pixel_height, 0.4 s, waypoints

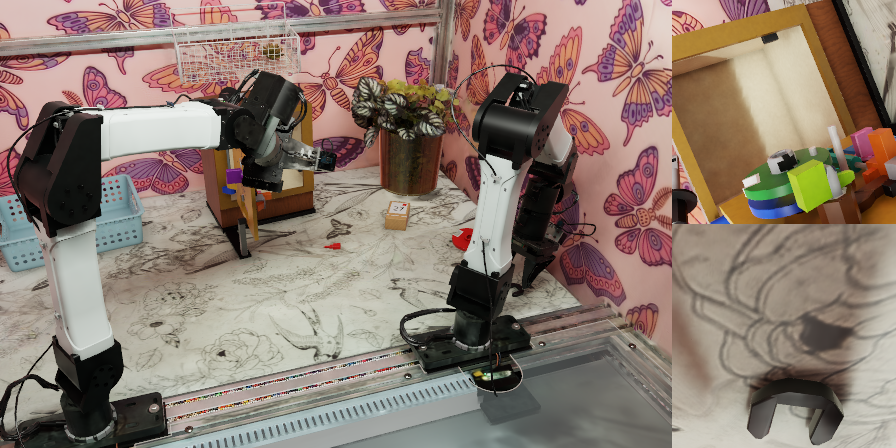R 342 679 954, -17 98 -13, 59 0 -80, 52. L -115 450 1003, 2 53 85, -19 83 -52, 82. Camera 715, 0 51 86, 100 0 0

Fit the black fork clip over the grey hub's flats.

R515284018500499500501 L273157265500501499499
